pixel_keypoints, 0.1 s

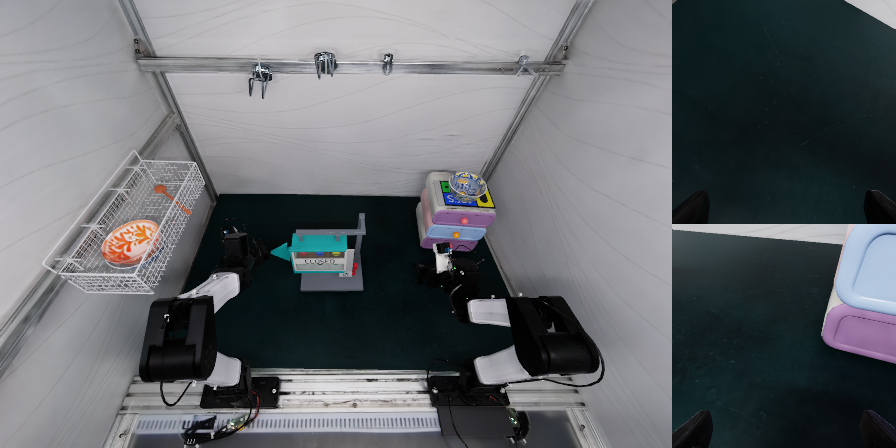R 313 134 920, -23 -37 90, 97 -15 19, 89. L -294 98 913, -16 -17 97, 89 -45 7, 89. Camera 865, 1 -64 -76

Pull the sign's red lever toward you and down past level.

R609591486568572468591553485 L401552479425531484399560485
